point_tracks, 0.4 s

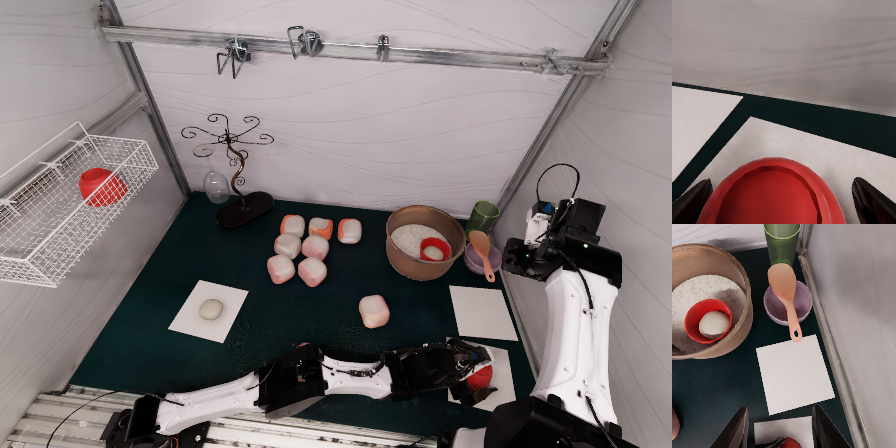R 392 77 661, 17 9 98, 95 24 -19, 41. L 357 358 748, 95 5 31, 18 71 -68, 94. Camera 804, 4 -69 -72
0: (543.6, 260.7, 0.543)
1: (501.3, 255.5, 0.667)
2: (531.4, 263.1, 0.655)
10: (440.0, 374.4, 0.711)
11: (493.6, 394.8, 0.709)
12: (470.0, 346.5, 0.787)

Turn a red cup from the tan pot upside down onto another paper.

0: (543.5, 260.7, 0.543)
1: (501.2, 255.5, 0.667)
2: (531.3, 263.1, 0.655)
10: (436.5, 372.2, 0.708)
11: (490.2, 392.8, 0.706)
12: (466.8, 344.5, 0.784)
